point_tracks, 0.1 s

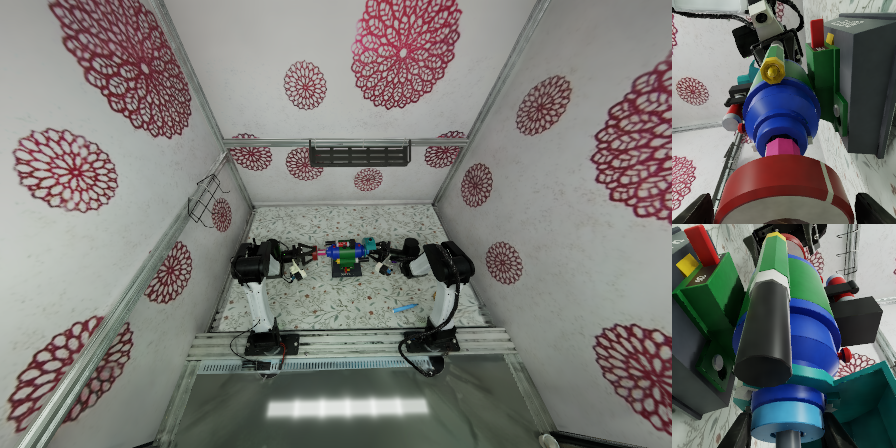R 155 122 911, -96 -15 22, -1 -79 -62, 39. L -103 135 901, 99 -11 10, -2 51 86, 83. Camera 878, 0 -65 -76
0: (395.9, 255.1, 0.885)
1: (368.8, 254.6, 0.929)
2: (370.0, 245.7, 0.893)
10: (287.1, 256.7, 0.890)
11: (314.3, 257.3, 0.945)
12: (312.6, 248.8, 0.857)

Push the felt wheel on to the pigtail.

0: (396.0, 255.1, 0.885)
1: (369.2, 251.7, 0.917)
2: (369.6, 248.7, 0.905)
10: (287.1, 256.7, 0.890)
11: (314.3, 257.1, 0.943)
12: (312.7, 249.1, 0.859)
